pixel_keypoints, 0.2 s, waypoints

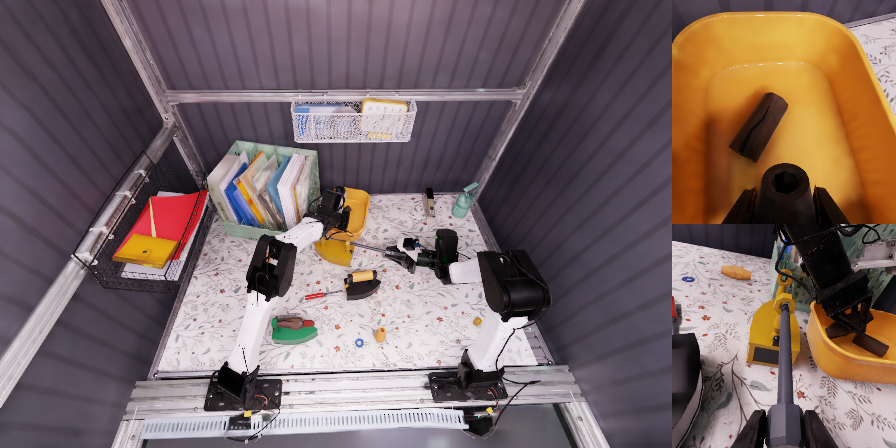R 182 97 927, -91 -11 40, 28 -88 38, 21. L 25 -28 1073, 34 -10 94, 93 22 -31, 34. Camera 883, 0 -63 -78

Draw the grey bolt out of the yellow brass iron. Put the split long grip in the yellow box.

R590552501552548503555537498 L497492501514488500503485497
